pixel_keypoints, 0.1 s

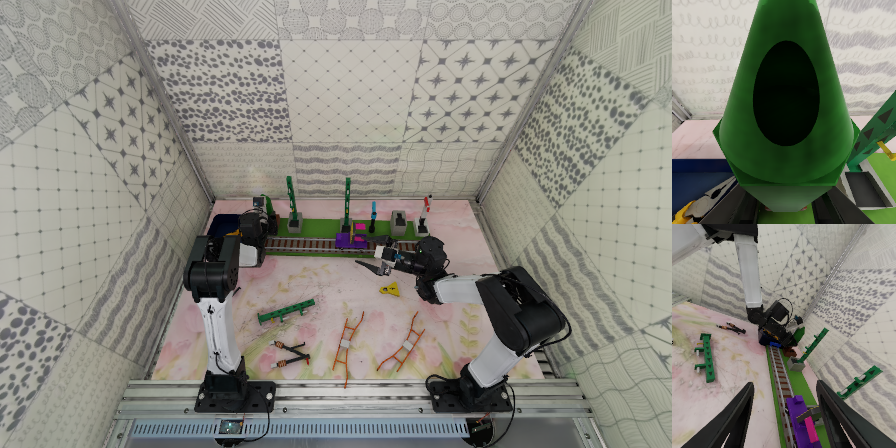R 77 76 811, -95 -24 19, 27 -95 14, 66. L -253 -37 1051, 4 -57 82, 100 2 -3, 44. Camera 878, 0 -64 -76

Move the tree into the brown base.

R568556500523563499530516501 L425514507437487509431487507
